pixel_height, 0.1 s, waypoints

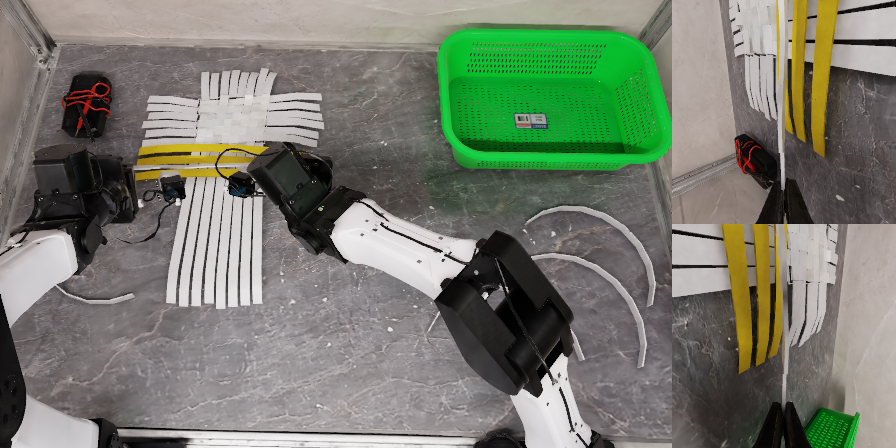R -39 778 436, -5 64 76, 7 -76 64, 1. L -330 778 434, 4 64 77, 4 77 -64, 1. Camera 859, 1 92 40, 100 -1 0

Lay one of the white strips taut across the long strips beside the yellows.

R313187039499511505499 L128180053501489497499
